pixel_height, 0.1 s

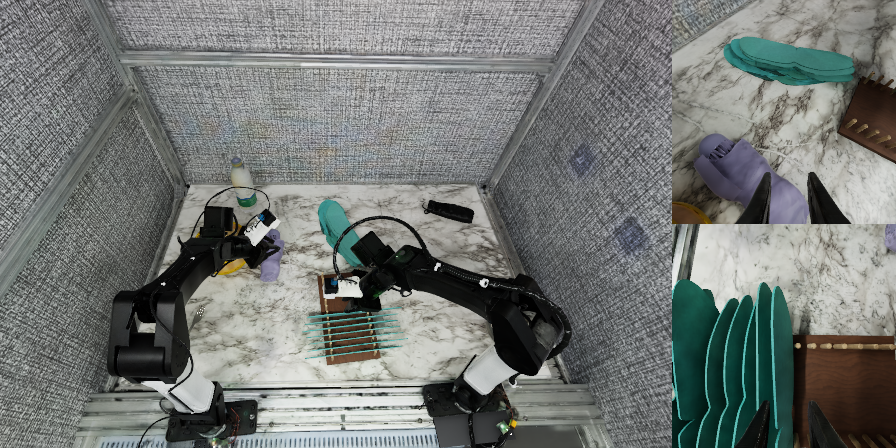R 51 797 353, -51 86 -7, -13 1 99, 29. L -158 760 507, 62 62 47, 62 -1 -79, 25. Camera 896, 2 79 61, 100 -3 0

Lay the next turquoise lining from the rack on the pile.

R350306100500500498501 L273246136500500500501
